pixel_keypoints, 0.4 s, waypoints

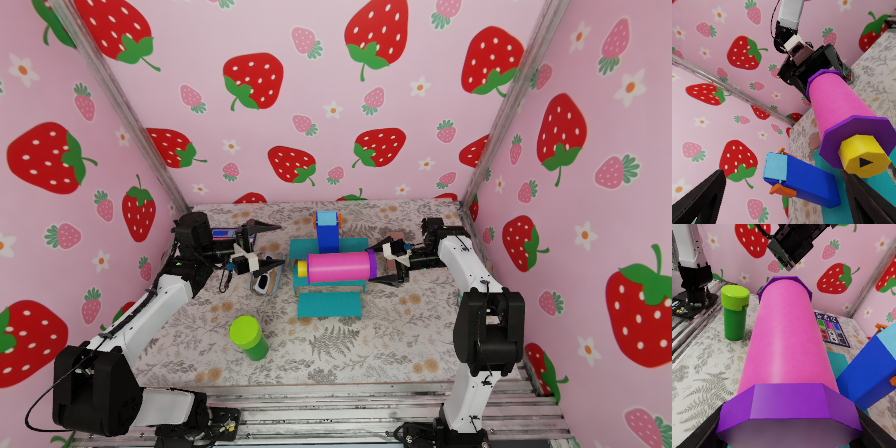R 95 108 779, -97 16 18, -6 -90 44, 80. L -144 52 720, 98 -10 16, 5 96 28, 87. Camera 900, -2 -65 -76

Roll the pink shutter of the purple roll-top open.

R582549497537571501535539478 L398556551447582543446528544
